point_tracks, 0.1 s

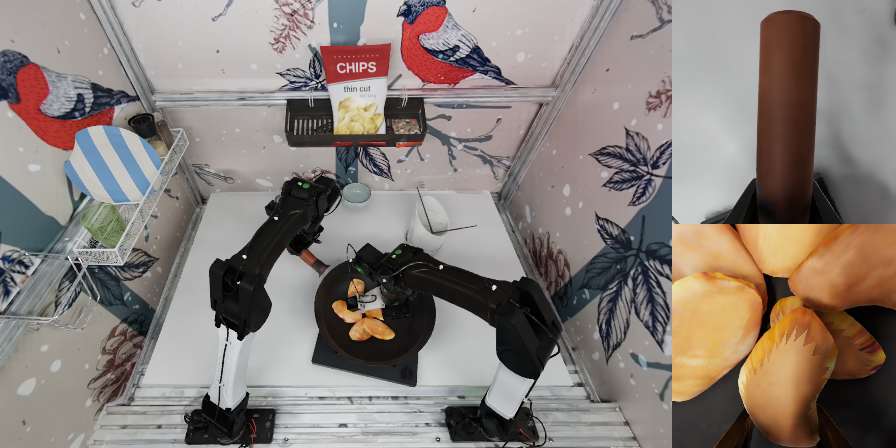R 151 220 842, 14 53 83, -11 -83 55, 39. L -108 61 866, -28 46 85, 60 -61 53, 31. Camera 884, -1 -64 -77
0: (393.5, 290.9, 0.742)
1: (395.6, 318.4, 0.825)
2: (390.8, 296.6, 0.858)
10: (305.0, 226.7, 0.765)
11: (302.4, 240.5, 0.879)
12: (290.0, 252.7, 0.853)

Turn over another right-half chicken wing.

0: (395.9, 294.1, 0.746)
1: (398.3, 320.0, 0.831)
2: (396.9, 299.5, 0.860)
10: (305.0, 226.8, 0.764)
11: (301.6, 241.3, 0.877)
12: (290.8, 251.9, 0.854)
